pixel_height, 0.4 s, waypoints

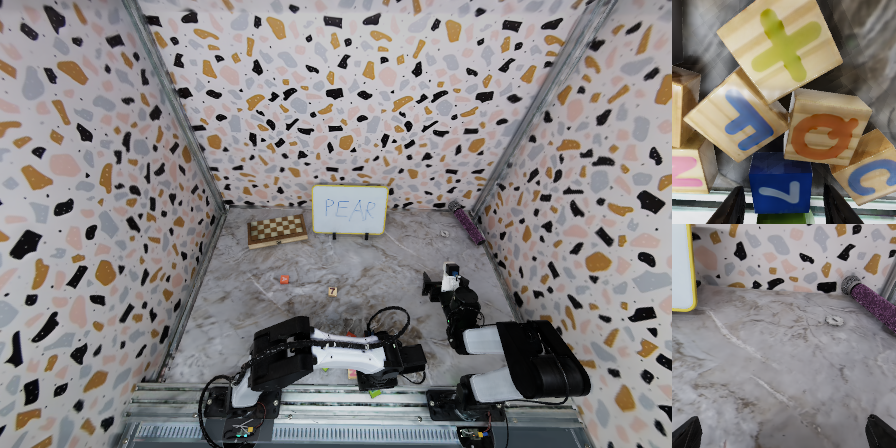R 365 784 459, 3 25 97, 100 -8 -1, 94. L 119 863 161, 0 100 -1, 100 0 9, 44. Camera 883, 1 75 66, 100 -2 0

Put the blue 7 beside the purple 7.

R440275099 L372380018501501500501
